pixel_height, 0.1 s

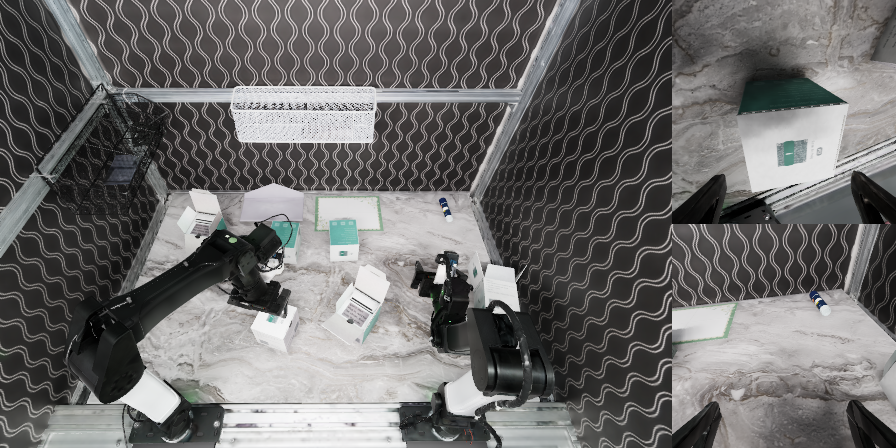R 285 800 492, 6 28 96, 99 7 -9, 92. L -162 757 346, 17 98 -7, 93 -18 -31, 92. Camera 895, 1 78 63, 100 -1 0

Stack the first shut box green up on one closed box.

R435267096500500500500 L267310136500500500501
